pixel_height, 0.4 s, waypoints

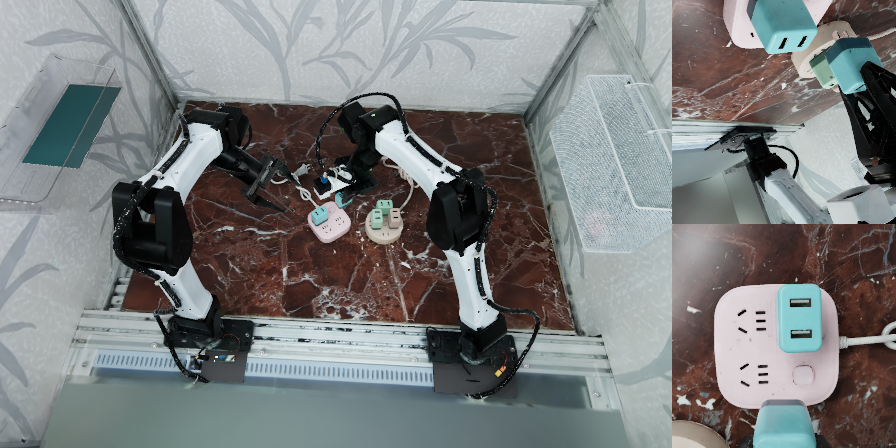R 24 804 507, -36 92 -16, -54 -7 84, 26. L -103 728 458, 74 64 -20, 52 -36 77, 62. Camera 922, 1 88 47, 100 -1 0

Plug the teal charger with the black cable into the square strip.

R342202115494498501474 L285197187500501503501
